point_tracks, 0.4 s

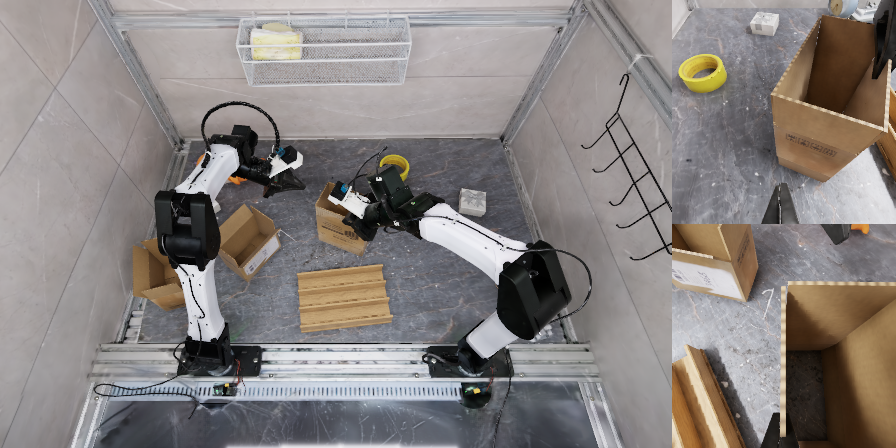R 29 -7 883, -62 12 78, 41 -80 45, 2. L -96 -101 935, 87 28 41, -2 85 -53, 0. Camera 922, -1 -51 -86
0: (381.4, 214.6, 0.790)
1: (345.6, 224.6, 0.878)
2: (349.0, 217.8, 0.888)
10: (257.2, 171.2, 0.885)
11: (300.0, 189.4, 0.929)
12: (300.6, 183.4, 0.940)

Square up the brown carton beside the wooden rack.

0: (380.9, 213.8, 0.790)
1: (344.4, 225.4, 0.878)
2: (351.0, 213.0, 0.894)
